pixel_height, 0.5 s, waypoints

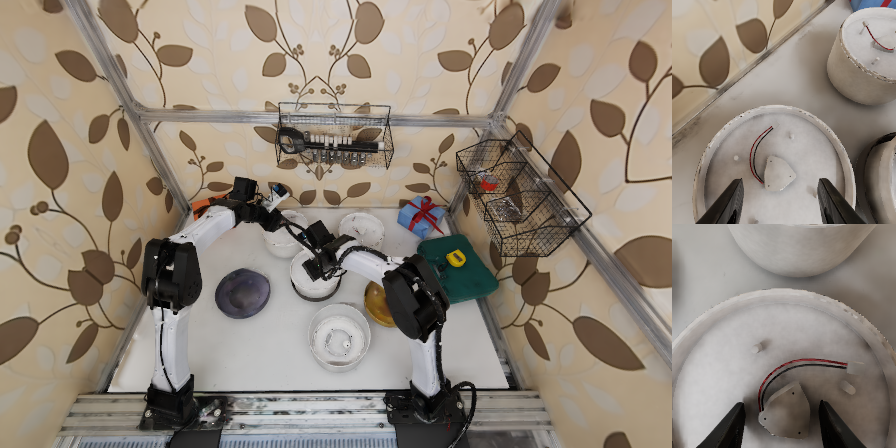R -49 782 499, -28 89 35, 77 -1 64, 53. L -174 714 660, 55 67 49, 66 0 -75, 54. Camera 863, 2 75 66, 100 -2 0

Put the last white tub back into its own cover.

R316267087501500501466 L282218150500500500499
